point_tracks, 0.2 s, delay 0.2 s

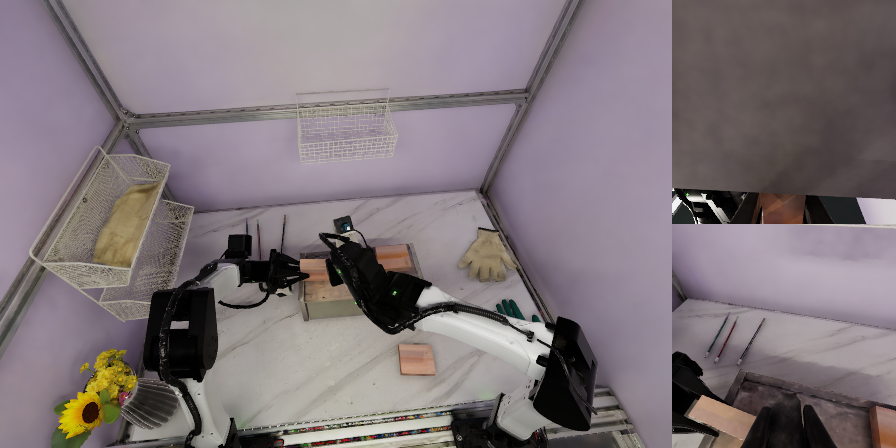R 7 57 737, -30 -40 86, 94 -28 20, 22. L -81 121 813, 100 -2 -1, -1 -77 64, 20. Camera 882, -2 -63 -78
0: (357.7, 276.2, 0.634)
1: (330.7, 250.9, 0.733)
2: (347.5, 245.6, 0.742)
10: (258.1, 271.6, 0.813)
11: (304.9, 264.3, 0.825)
12: (304.0, 277.8, 0.800)

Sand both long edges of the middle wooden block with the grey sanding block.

0: (350.5, 280.7, 0.647)
1: (329.8, 255.1, 0.750)
2: (337.7, 252.5, 0.754)
10: (259.1, 270.6, 0.813)
11: (305.8, 266.8, 0.824)
12: (305.5, 273.5, 0.811)
